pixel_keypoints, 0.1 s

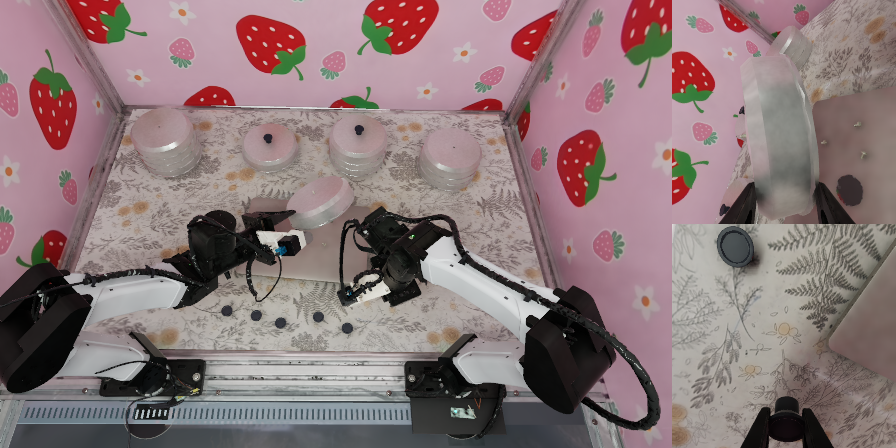R 105 135 859, -9 41 91, -39 -85 35, 23. L -92 -2 852, 73 -39 56, 22 91 34, 41. Camera 891, 2 -50 -87

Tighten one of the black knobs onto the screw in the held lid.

R559529431549572443537551436 L412548511457522522457495510
